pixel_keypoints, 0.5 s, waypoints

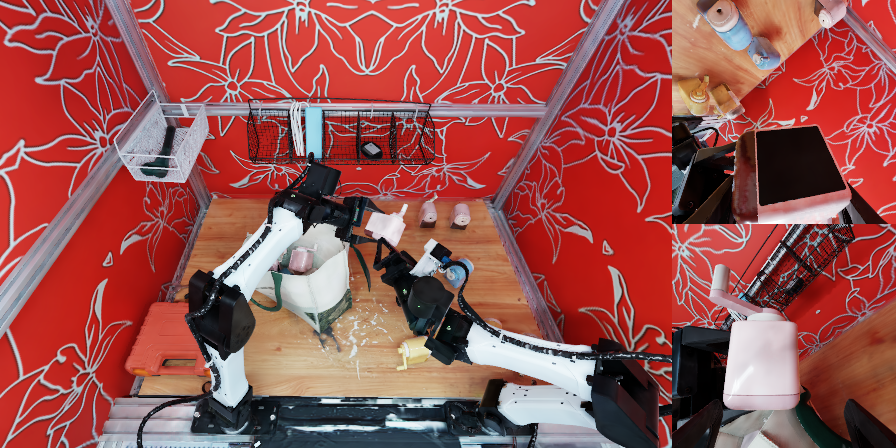R 136 61 740, -20 -73 65, 66 39 64, 87. L 98 6 762, 88 24 41, 25 -97 5, 67. Camera 880, 0 -65 -76

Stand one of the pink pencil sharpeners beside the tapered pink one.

R569582518539507514560530512 L497485500542490499537517502
